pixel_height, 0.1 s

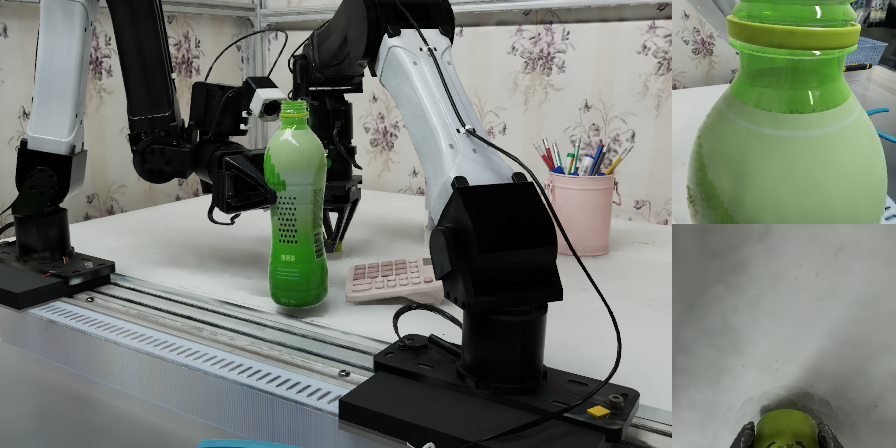R -5 242 948, 1 100 -2, 27 2 96, 29. L -46 133 730, 59 8 -81, -81 -1 -59, 54. Camera 265, 0 22 97, 100 0 0

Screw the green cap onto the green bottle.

R333237028501500500489 L293193132500500500489
